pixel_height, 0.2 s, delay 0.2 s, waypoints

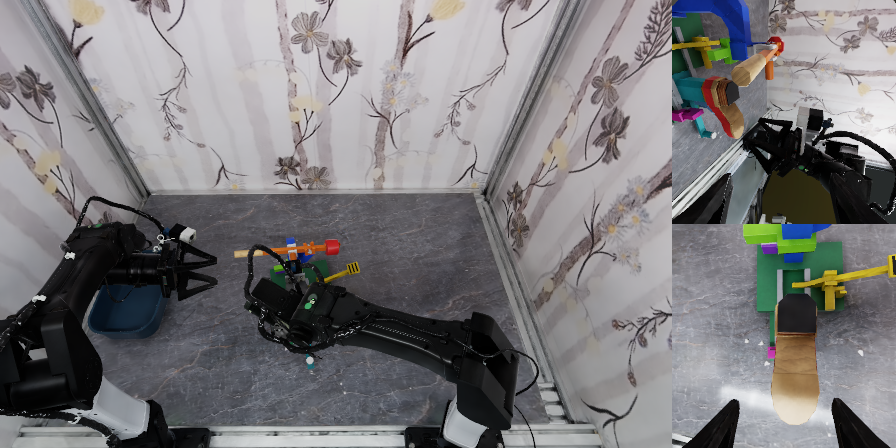R -81 726 340, -15 87 46, 98 5 21, 65. L -258 636 399, 97 23 11, 22 -97 7, 69. Camera 903, 0 77 64, 100 0 0

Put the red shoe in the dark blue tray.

R303316165504503495501 L210272269500501501501
